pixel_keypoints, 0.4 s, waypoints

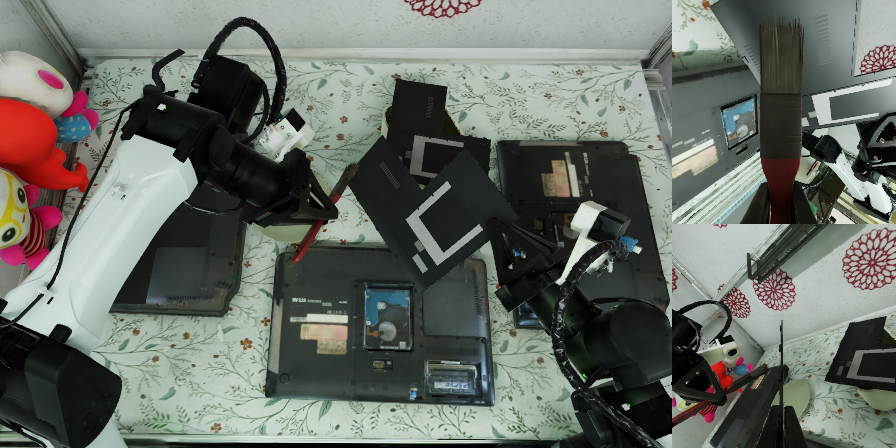R 197 6 613, -52 -78 34, 67 -13 73, 2. L -16 -14 648, 74 37 56, 66 -30 -69, 13. Camera 821, 0 -39 -92

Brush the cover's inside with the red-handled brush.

R728631500659509503664505497 L430425548511469549502475537
